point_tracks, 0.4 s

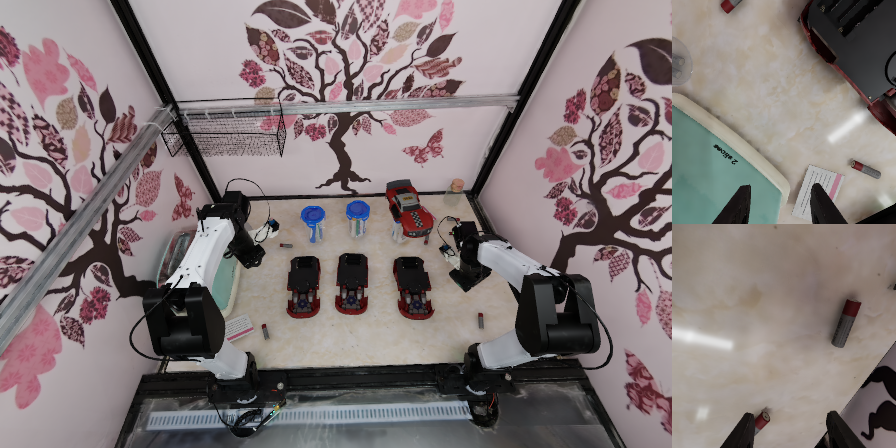R 421 183 857, 34 53 78, 82 -58 3, 45. L -250 105 815, 2 51 86, 73 58 -36, 40. Camera 860, -3 -65 -76
0: (470.8, 266.5, 0.763)
1: (460.8, 287.8, 0.856)
2: (477.2, 275.8, 0.858)
10: (239.9, 240.8, 0.711)
11: (259.2, 265.2, 0.804)
12: (247.0, 252.7, 0.826)

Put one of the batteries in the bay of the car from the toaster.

0: (498.6, 253.5, 0.807)
1: (472.3, 272.5, 0.902)
2: (488.2, 267.3, 0.913)
10: (239.9, 240.9, 0.711)
11: (259.2, 265.2, 0.804)
12: (247.1, 252.8, 0.825)
